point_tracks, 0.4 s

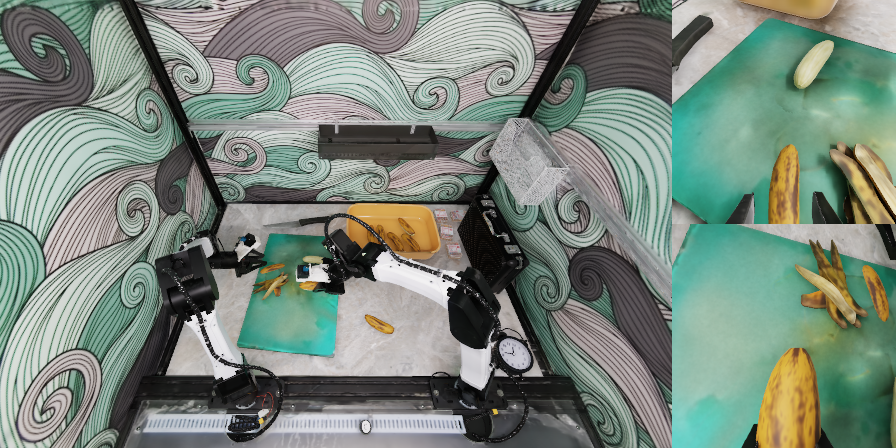R -60 187 829, -63 47 61, -12 -84 52, 25. L -260 126 961, 79 7 61, 40 70 -60, 30. Camera 892, 0 -65 -76
0: (341.6, 270.9, 0.756)
1: (316.8, 292.8, 0.818)
2: (315.5, 278.5, 0.841)
10: (226.5, 260.1, 0.888)
11: (263.5, 265.5, 0.946)
12: (260.2, 254.4, 0.976)

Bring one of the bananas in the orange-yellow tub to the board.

0: (329.7, 284.5, 0.746)
1: (304.7, 304.8, 0.808)
2: (303.9, 290.5, 0.830)
10: (226.5, 260.1, 0.888)
11: (263.6, 265.6, 0.945)
12: (260.2, 254.4, 0.976)
